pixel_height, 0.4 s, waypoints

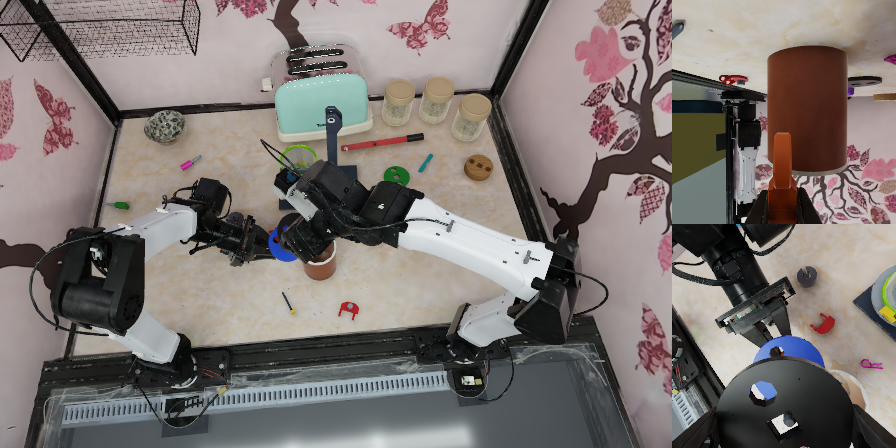R -78 674 329, -59 77 22, 58 21 79, 81. L -139 802 342, 90 42 -14, 16 0 99, 14. Camera 915, -1 89 45, 100 1 0

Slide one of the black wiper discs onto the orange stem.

R299232234501501499459 L278251112500500500486
